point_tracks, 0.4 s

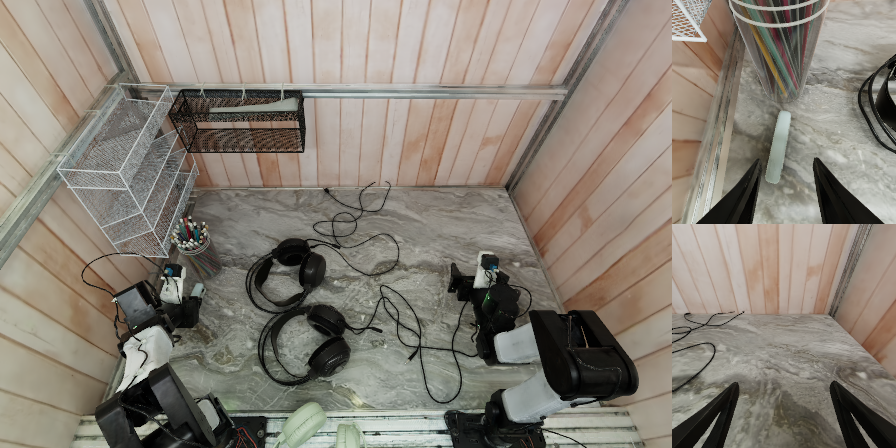R 363 116 918, 5 -63 77, 100 2 -5, 94. L -378 197 875, 0 -11 99, 100 2 1, 53. Camera 889, 0 -62 -79
0: (484.5, 304.1, 0.825)
1: (450.3, 267.0, 0.921)
2: (493.7, 268.2, 0.915)
10: (164.4, 319.6, 0.756)
11: (202.0, 301.7, 0.875)
12: (173.2, 301.1, 0.875)

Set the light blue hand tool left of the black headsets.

0: (484.5, 304.1, 0.825)
1: (450.3, 267.0, 0.921)
2: (493.7, 268.1, 0.915)
10: (159.1, 321.5, 0.750)
11: (200.2, 308.5, 0.868)
12: (172.4, 306.0, 0.872)
